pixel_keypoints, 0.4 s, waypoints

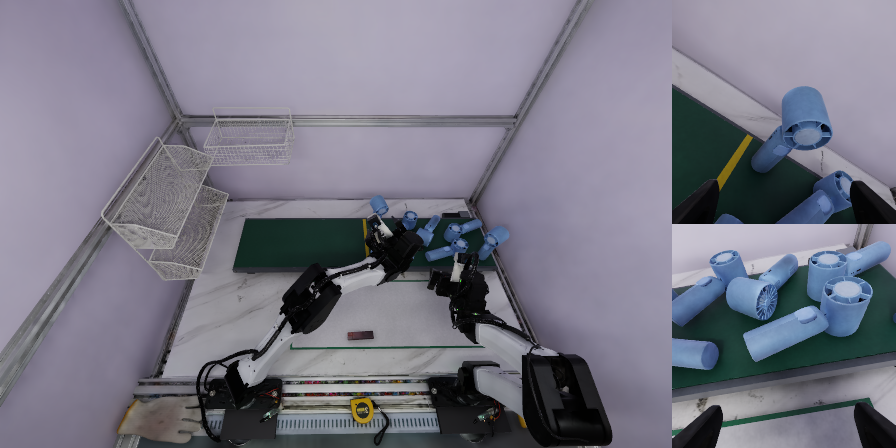R 363 162 906, 5 -37 93, 99 15 1, 92. L 156 7 938, -14 -61 78, 84 -49 -24, 84. Camera 894, 1 -63 -78

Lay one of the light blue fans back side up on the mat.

R623607500 L563531517562485513538505510
